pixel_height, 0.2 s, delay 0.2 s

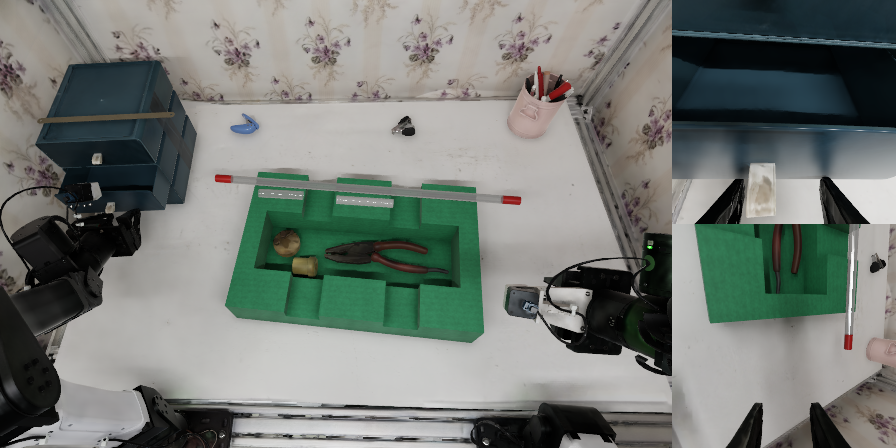R 277 545 172, -19 84 51, 14 -49 86, 32. L -447 662 380, 1 45 89, 100 -5 2, 50. Camera 748, -4 88 47, 100 4 0

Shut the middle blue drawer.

R551295204500500500501 L115191111508497506501
